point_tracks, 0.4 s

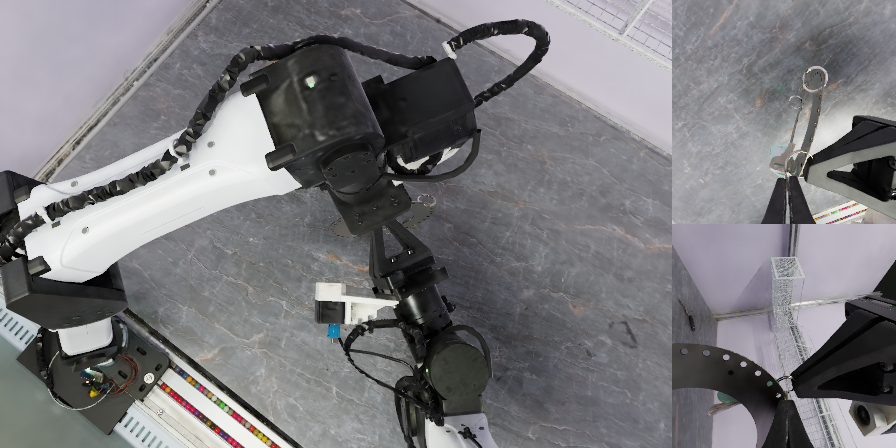R 52 -6 588, -39 -92 4, 17 -11 -98, 2. L 36 -33 567, 16 15 98, 44 87 -21, 1. Camera 769, 0 -27 -96
0: (421.4, 314.2, 0.583)
1: (378.5, 220.3, 0.598)
2: (383.2, 218.1, 0.577)
10: (354.5, 166.8, 0.450)
11: (372.2, 202.8, 0.565)
12: (363.7, 186.5, 0.570)

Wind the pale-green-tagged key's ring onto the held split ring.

0: (416.2, 314.7, 0.601)
1: (371.4, 226.3, 0.626)
2: (375.2, 222.9, 0.607)
10: (352.8, 162.9, 0.440)
11: (376.4, 199.0, 0.554)
12: (368.4, 183.4, 0.558)
